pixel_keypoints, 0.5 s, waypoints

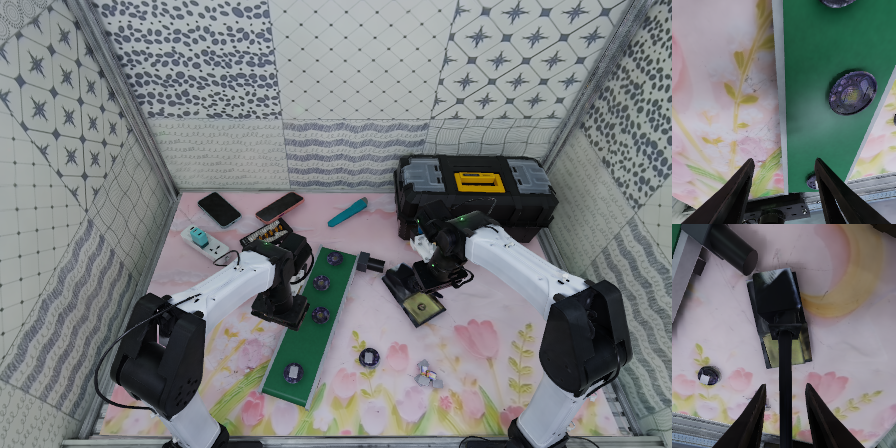R 218 143 875, -5 53 84, 94 -25 21, 37. L -119 221 857, -1 64 76, 94 27 -22, 60. Camera 887, 0 -64 -77

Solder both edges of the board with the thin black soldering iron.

R604566527579605522603594523 L442605500463653501433638499
